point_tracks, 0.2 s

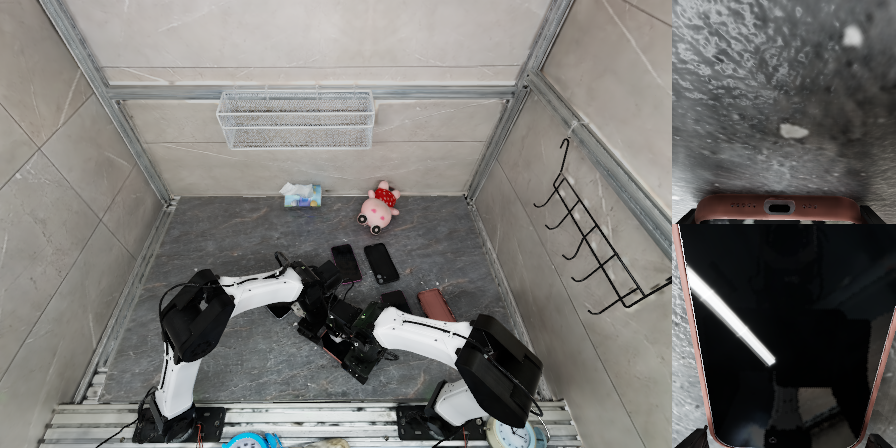R 76 356 822, 1 65 76, 62 -61 50, 72. L -21 302 879, 29 77 56, 60 -61 52, 74. Camera 888, 0 -64 -77
0: (368.4, 345.4, 0.731)
1: (355.0, 377.1, 0.799)
2: (375.4, 347.7, 0.845)
10: (314.0, 306.1, 0.812)
11: (338.4, 320.4, 0.904)
12: (317.6, 347.2, 0.855)

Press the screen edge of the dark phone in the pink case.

0: (368.4, 345.3, 0.731)
1: (355.2, 377.0, 0.799)
2: (375.3, 347.6, 0.845)
10: (311.5, 311.0, 0.824)
11: (330.6, 326.8, 0.918)
12: (312.2, 349.6, 0.871)
